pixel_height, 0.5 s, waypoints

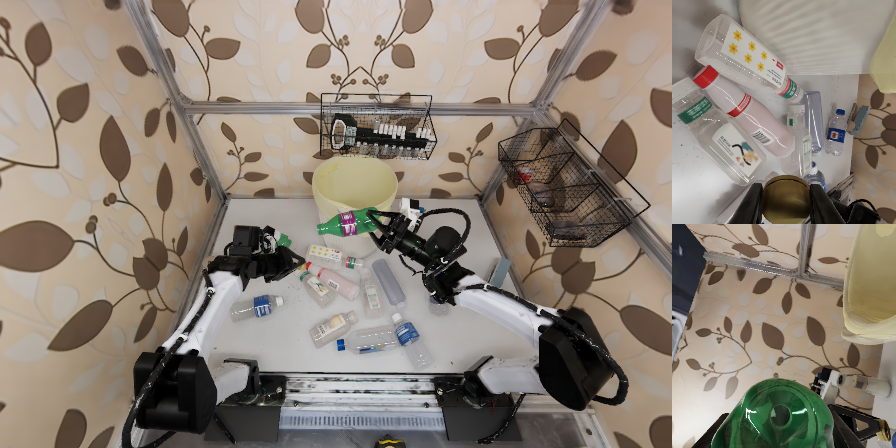R 83 532 448, -83 -19 52, -7 97 24, 56. L -111 691 417, 65 63 41, 67 -74 7, 29. Camera 883, 0 77 63, 100 0 0

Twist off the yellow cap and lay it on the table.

R368169392541546432474 L278270066470555595485
